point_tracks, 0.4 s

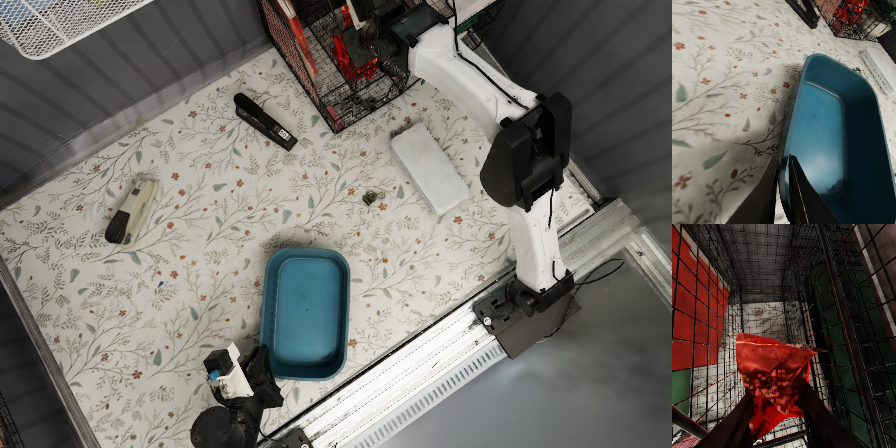R 58 -382 738, -13 -48 87, 89 -45 -11, 38. L -140 241 676, 7 -63 77, 93 -24 -28, 9. Camera 774, 0 -16 -99
0: (378.6, 37.9, 0.634)
1: (351.9, 42.9, 0.742)
2: (377.5, 28.6, 0.735)
10: (243.6, 421.3, 0.584)
11: (267.5, 352.3, 0.672)
12: (253.9, 354.5, 0.680)

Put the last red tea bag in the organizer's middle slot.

0: (378.3, 38.3, 0.635)
1: (348.6, 44.9, 0.743)
2: (380.2, 27.3, 0.735)
10: (243.5, 421.3, 0.584)
11: (266.5, 352.4, 0.673)
12: (254.6, 354.3, 0.680)
